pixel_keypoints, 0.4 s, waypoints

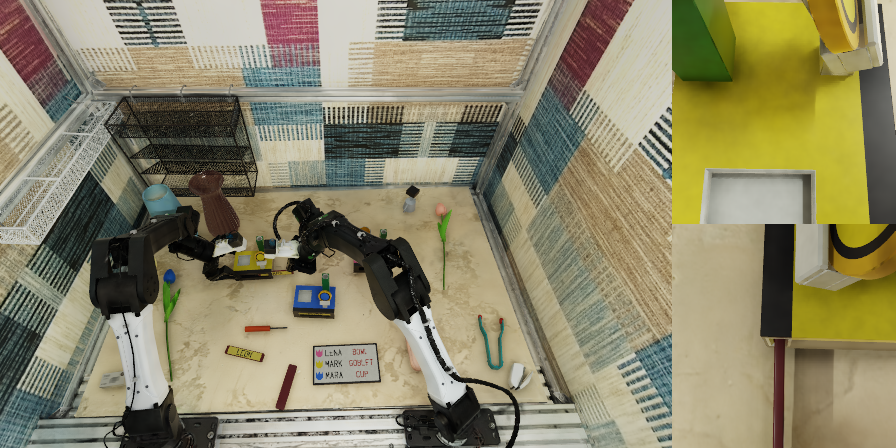R -130 126 981, -55 54 63, -8 -79 61, 3. L -288 119 1005, 68 41 61, 8 78 -62, 77. Camera 887, -1 -62 -78

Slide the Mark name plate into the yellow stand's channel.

R466535498446570501446563495 L365538500401580503404542497
